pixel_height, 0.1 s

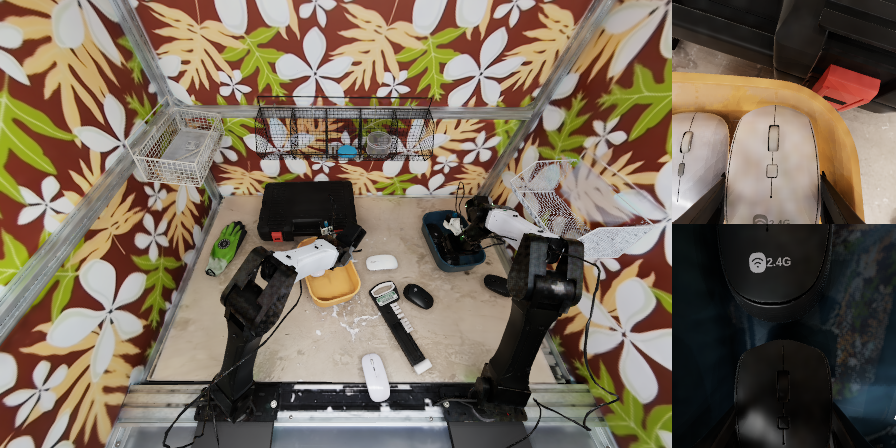R 402 754 474, -14 98 12, 98 13 13, 60. L -12 746 469, -14 81 57, 94 -7 33, 60. Camera 795, 0 78 63, 100 0 0

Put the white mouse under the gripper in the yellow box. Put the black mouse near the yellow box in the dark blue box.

R449255036499499500494 L331256037497501500495
